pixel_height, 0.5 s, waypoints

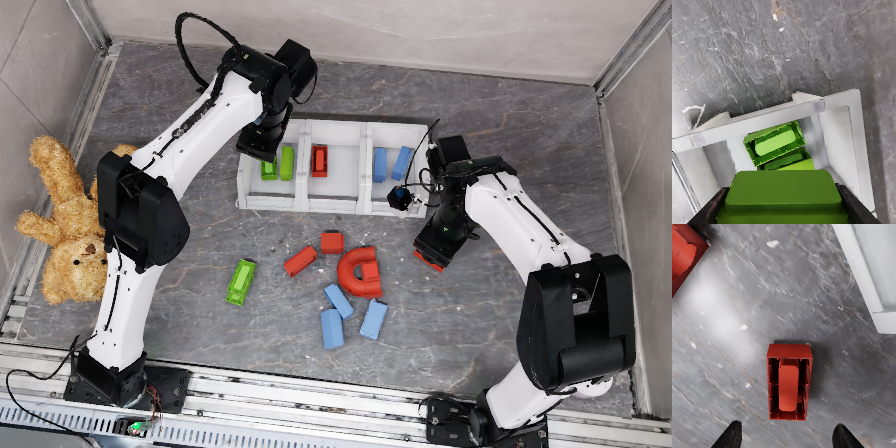R 200 811 304, -1 100 -2, 61 2 79, 56. L -124 755 492, -19 96 23, 29 -17 94, 63. Camera 878, 1 92 39, 100 -2 0

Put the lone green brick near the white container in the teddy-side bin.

R434255021501499500501 L267156069500503496487
